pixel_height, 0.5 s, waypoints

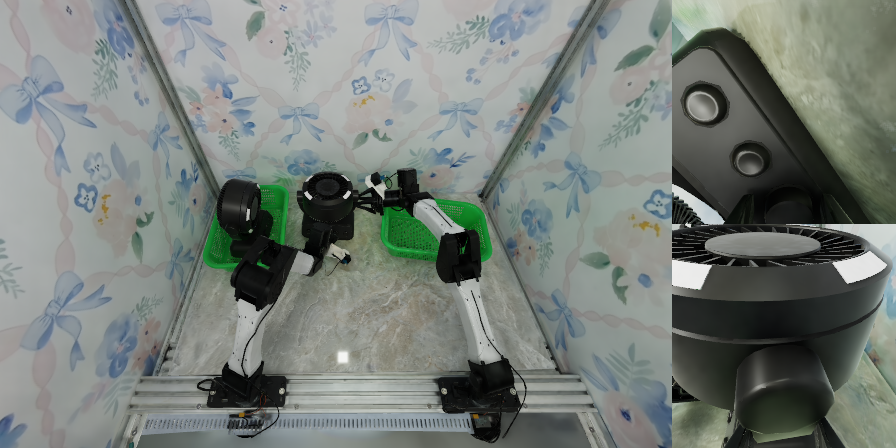R 85 731 691, -97 23 12, 12 -1 99, 35. L -29 841 623, 18 51 84, -58 75 -33, 40. Camera 882, 0 78 63, 100 0 0

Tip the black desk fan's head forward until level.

R359201151500500500465 L325241068498496491502
